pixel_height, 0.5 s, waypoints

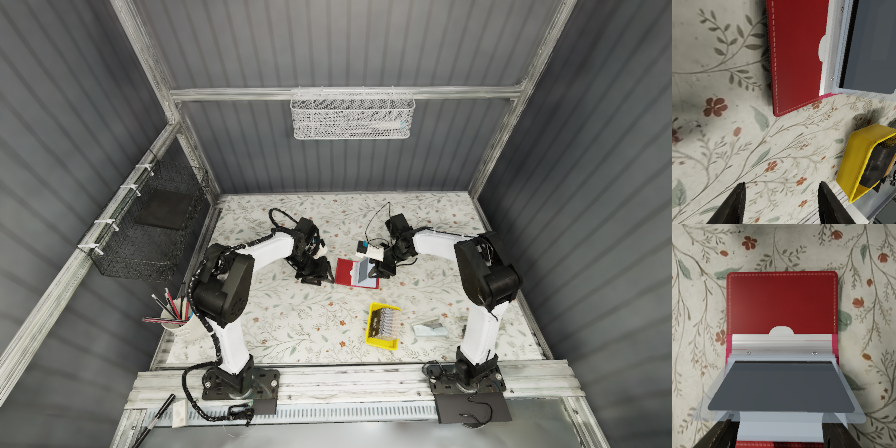R 115 830 490, -55 83 6, 15 3 99, 52. L -45 808 431, 50 86 -10, 85 -51 -13, 49. Camera 876, -1 77 64, 100 1 0

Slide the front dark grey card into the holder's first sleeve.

R365267047502500503501 L304288101514500525518
